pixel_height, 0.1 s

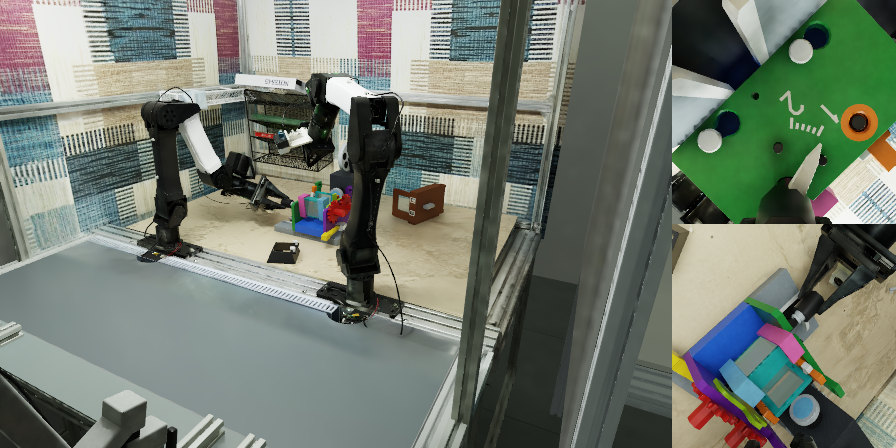R -73 316 1249, -30 84 45, -35 -53 77, 20. L -163 484 1379, 94 26 -21, 33 -70 63, 25. Camera 576, 0 37 93, 100 0 0

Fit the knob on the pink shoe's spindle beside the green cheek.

R309160260500500500501 L284203091500500500487
